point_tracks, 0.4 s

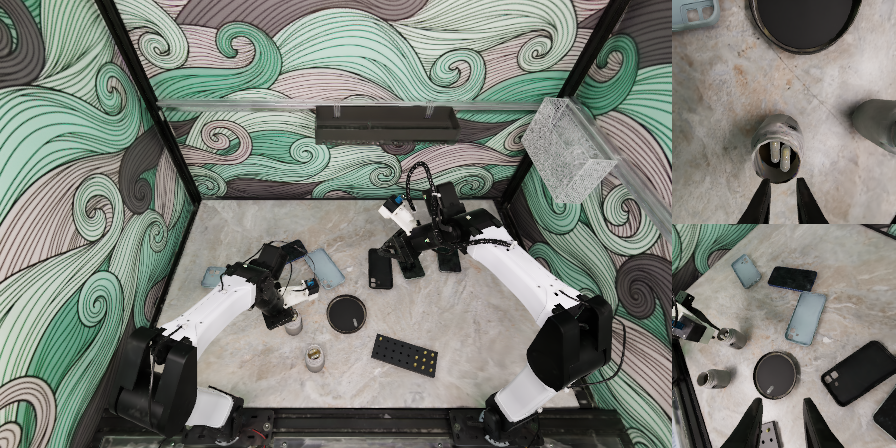R 121 59 820, -70 26 67, 56 -39 74, 30. L -127 236 862, 23 53 81, 41 70 -58, 21. Camera 908, 0 -64 -77
0: (428.8, 236.5, 0.740)
1: (380.9, 252.7, 0.802)
2: (390.0, 243.7, 0.838)
10: (268.1, 299.5, 0.764)
11: (289.2, 322.7, 0.850)
12: (284.0, 309.1, 0.874)

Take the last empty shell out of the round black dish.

0: (428.8, 236.5, 0.740)
1: (380.9, 252.8, 0.802)
2: (390.0, 243.7, 0.839)
10: (278.5, 292.5, 0.755)
11: (298.3, 317.8, 0.840)
12: (295.9, 302.9, 0.864)
